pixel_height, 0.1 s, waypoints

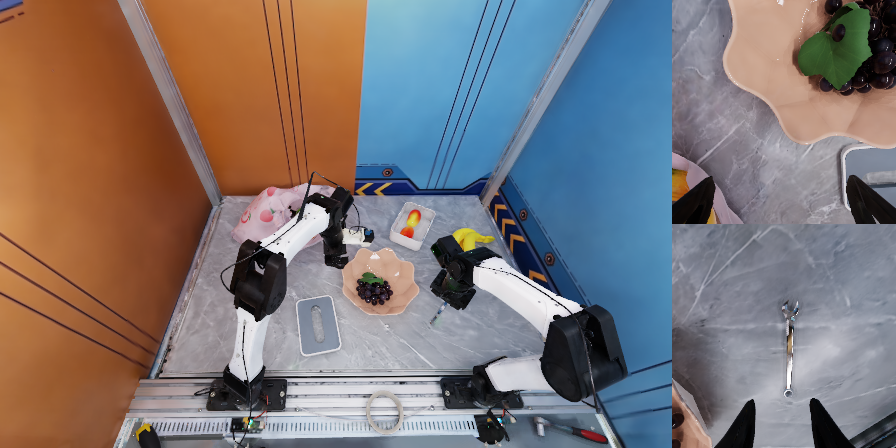R 329 782 378, 12 98 14, 74 1 -67, 40. L 14 742 514, 20 98 10, 5 9 -99, 95. Camera 876, 0 76 65, 100 0 0

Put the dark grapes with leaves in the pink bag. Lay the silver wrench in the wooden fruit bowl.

R449300094500502498499 L357262152500525496501
